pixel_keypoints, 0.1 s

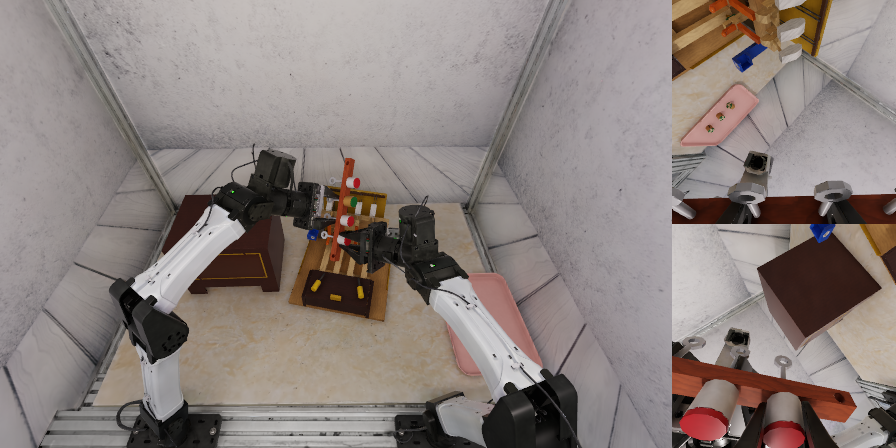R 22 37 724, -81 -15 57, 1 97 26, 24. L -3 -35 744, 78 7 62, 14 -99 -7, 49. Camera 881, -1 -67 -74

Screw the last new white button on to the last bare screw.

R559540505511512508509536496 L455470500500470501499485497
